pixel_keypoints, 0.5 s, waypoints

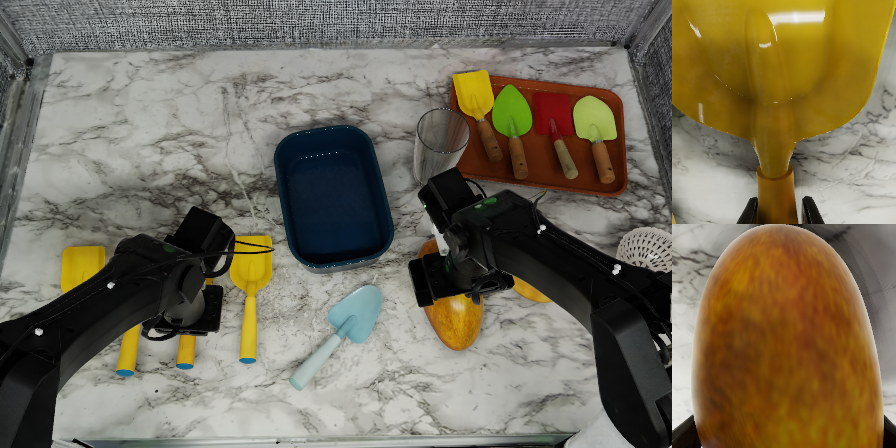R 177 98 881, 0 41 91, 98 -19 8, 90. L -220 145 869, -14 39 91, 99 8 11, 21. Camera 881, 0 -41 -91

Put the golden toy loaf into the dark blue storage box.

R631555511579608509650586510 L348613507363647504350646507
